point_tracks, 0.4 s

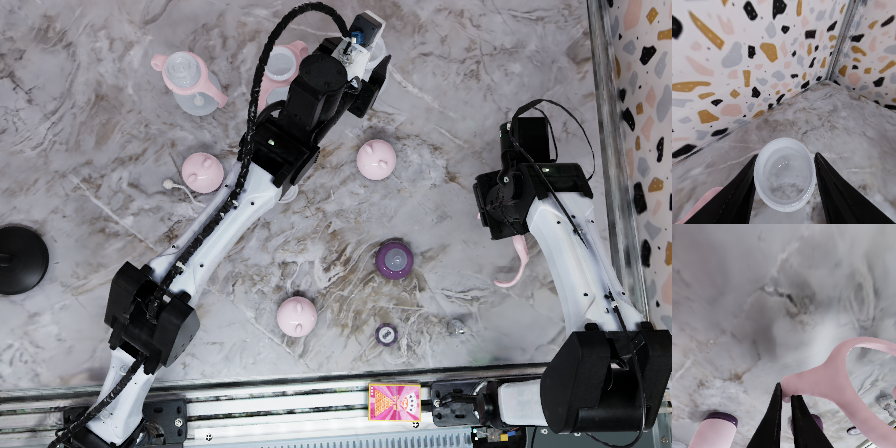R 255 -23 902, -1 10 100, 24 97 -9, 10. L 46 -255 799, 50 -72 49, 83 56 -3, 55. Camera 943, 1 -10 -99
0: (512.8, 199.9, 0.782)
1: (486.1, 201.4, 0.903)
2: (490.8, 218.8, 0.900)
10: (326.5, 100.4, 0.740)
11: (388.4, 65.3, 0.798)
12: (346.3, 37.7, 0.800)

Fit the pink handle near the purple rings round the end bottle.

0: (512.8, 199.9, 0.782)
1: (486.8, 203.9, 0.903)
2: (490.2, 216.3, 0.901)
10: (336.2, 96.0, 0.758)
11: (392.9, 61.6, 0.818)
12: (358.3, 38.6, 0.820)
